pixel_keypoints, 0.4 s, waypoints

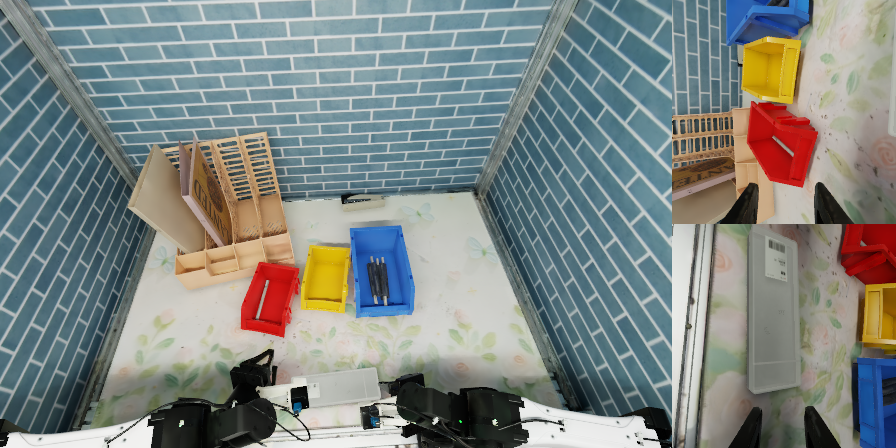R 103 358 709, -53 18 83, -8 -98 16, 27. L -137 290 704, 28 -32 90, 8 95 31, 35. Camera 888, -2 -62 -79

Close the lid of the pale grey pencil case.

done
